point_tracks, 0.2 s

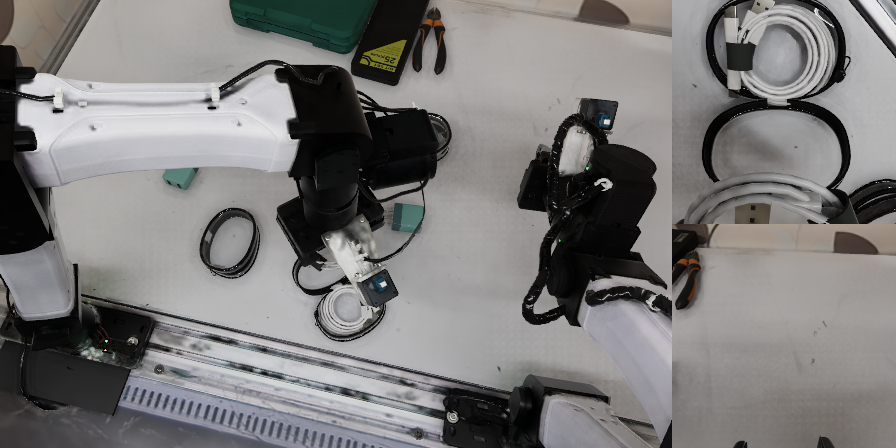R 289 -92 674, 14 -63 76, 99 14 -7, 28. L -7 23 631, -1 44 90, -86 45 -23, 58. Camera 698, 0 -43 -90
0: (573.8, 209.5, 0.583)
1: (536.2, 151.9, 0.676)
2: (573.0, 156.5, 0.672)
10: (330.3, 195.1, 0.523)
11: (302.9, 257.1, 0.622)
12: (357.6, 227.9, 0.640)

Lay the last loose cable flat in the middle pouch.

0: (573.7, 209.6, 0.583)
1: (536.1, 152.0, 0.676)
2: (572.9, 156.6, 0.673)
10: (337.9, 210.6, 0.509)
11: (313.3, 269.2, 0.610)
12: (360.9, 241.8, 0.625)
